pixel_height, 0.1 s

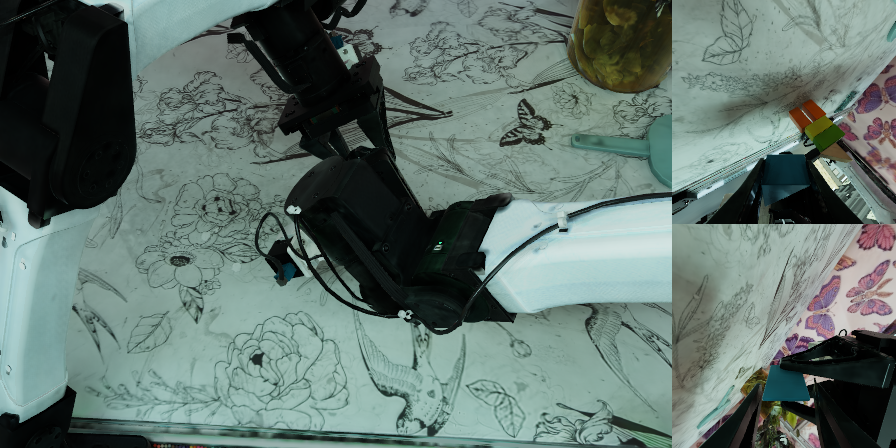R 35 559 408, -6 46 88, -51 -78 37, 50. L 35 562 429, 51 77 -38, 85 -52 7, 42. Camera 689, 0 85 53, 100 0 0

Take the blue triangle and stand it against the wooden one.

R372175129500500500468 L370160127500500500488
